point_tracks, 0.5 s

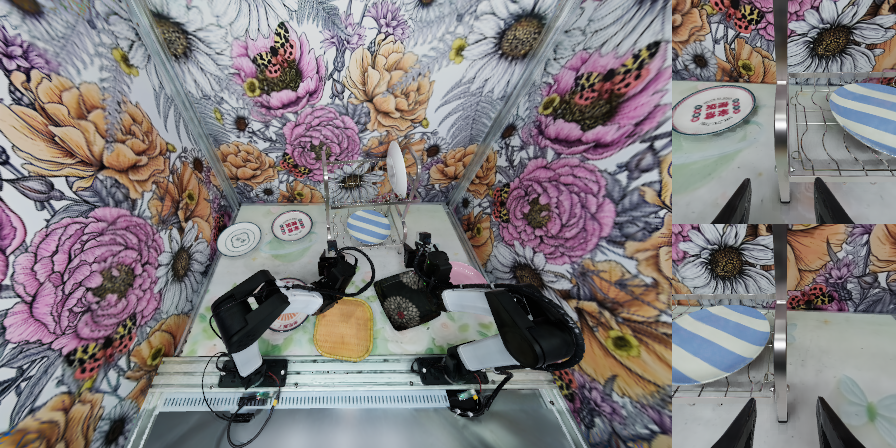R 293 83 808, -10 -57 82, 100 -7 7, 43. L -19 107 787, -10 -58 81, 99 -6 8, 44. Camera 796, 0 -65 -76
0: (424.8, 267.9, 0.710)
1: (403.2, 245.8, 0.806)
2: (418.8, 244.5, 0.810)
10: (333.9, 276.8, 0.690)
11: (339.3, 251.4, 0.790)
12: (322.6, 252.6, 0.785)

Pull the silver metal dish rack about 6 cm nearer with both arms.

0: (421.7, 263.5, 0.725)
1: (401.0, 242.3, 0.821)
2: (416.5, 241.1, 0.825)
10: (332.9, 272.3, 0.705)
11: (338.5, 247.8, 0.804)
12: (321.9, 249.1, 0.799)
